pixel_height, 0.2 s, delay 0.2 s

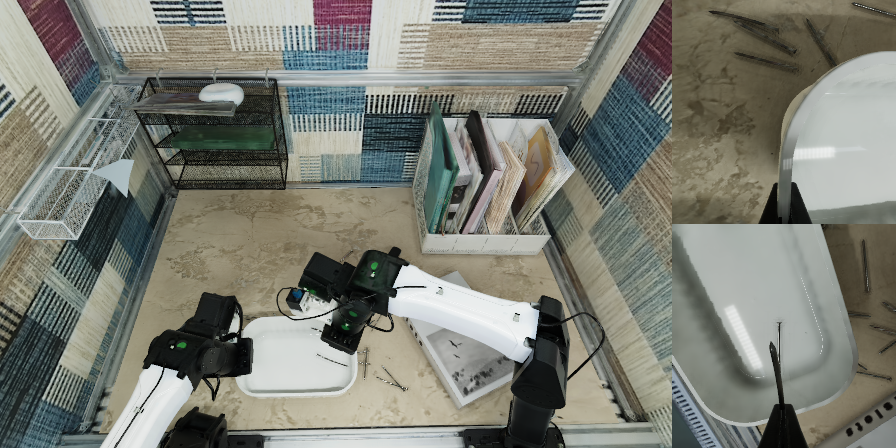R 4 713 285, -21 98 3, 36 5 93, 2. L -195 785 265, 14 95 28, 99 -15 2, 4. Camera 886, 0 78 62, 100 0 0

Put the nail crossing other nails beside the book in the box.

R326356091502526507498 L242360100500500500496
